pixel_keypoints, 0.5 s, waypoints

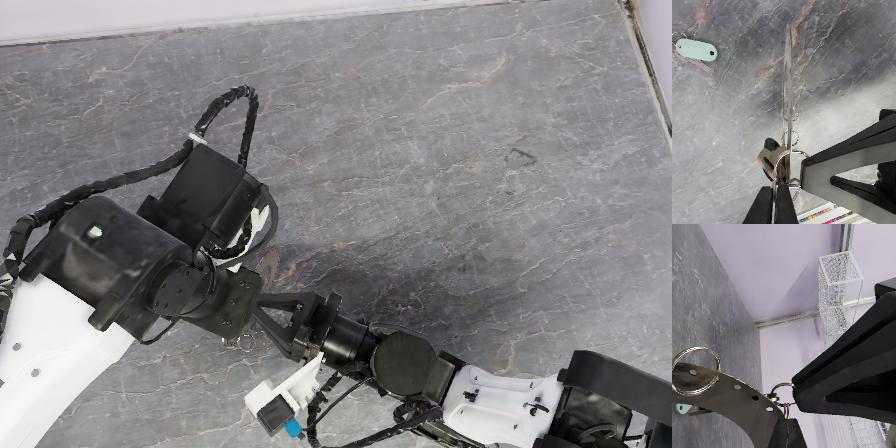R -90 91 591, -91 -39 11, 11 -50 -86, 2. L -120 80 572, 7 24 97, 91 38 -16, 2. Camera 741, 0 -33 -94

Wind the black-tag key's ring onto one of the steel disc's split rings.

R518686505422624505421617512 L350586491395606496381597494
